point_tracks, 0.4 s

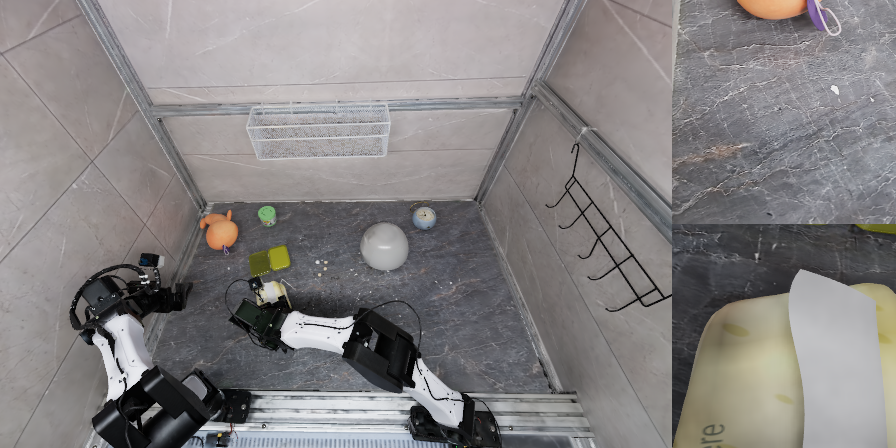R -197 246 861, -23 -7 97, 91 -37 18, 66. L -450 170 795, 8 -19 98, 100 3 -8, 94. Camera 876, -4 -65 -76
0: (269.9, 322.9, 0.744)
1: (255.9, 312.7, 0.853)
2: (283.5, 300.4, 0.869)
10: (139.4, 306.3, 0.677)
11: (191.9, 287.0, 0.790)
12: (152.4, 285.0, 0.799)

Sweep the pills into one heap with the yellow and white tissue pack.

0: (250.2, 324.1, 0.741)
1: (232.4, 319.3, 0.833)
2: (245.6, 308.1, 0.854)
10: (139.2, 306.2, 0.677)
11: (191.9, 286.9, 0.790)
12: (152.4, 284.9, 0.799)
